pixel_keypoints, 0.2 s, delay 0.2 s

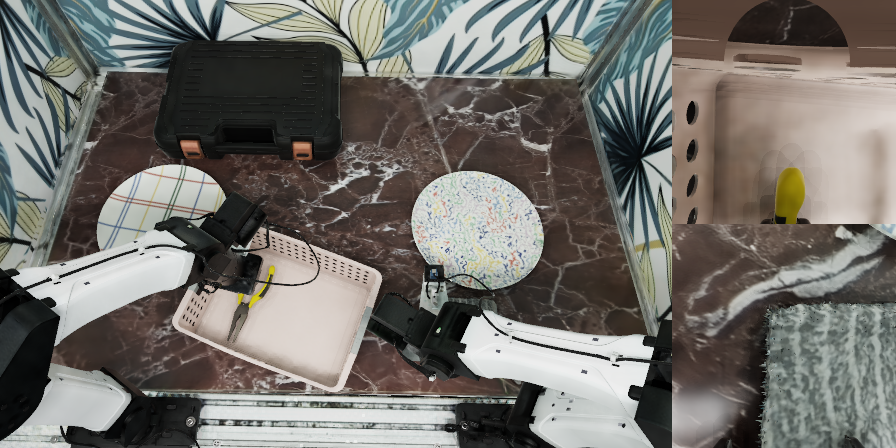R 167 188 777, 17 11 98, 99 -1 -17, 50. L -172 92 811, 4 24 97, 96 24 -10, 11. Camera 800, 0 -44 -90

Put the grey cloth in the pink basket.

R599677506572661505616663506 L386561500410578501400574499
